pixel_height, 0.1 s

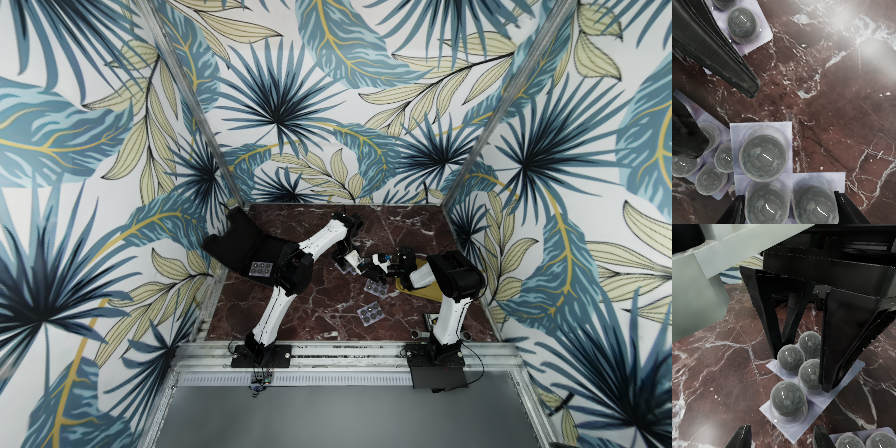R 132 821 401, -98 17 7, 8 3 100, 34. L 64 818 425, 15 97 -21, -77 -2 -63, 50. Camera 900, 1 78 62, 100 -2 0

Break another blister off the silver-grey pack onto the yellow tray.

R363270080501500500499 L347265082500500500497
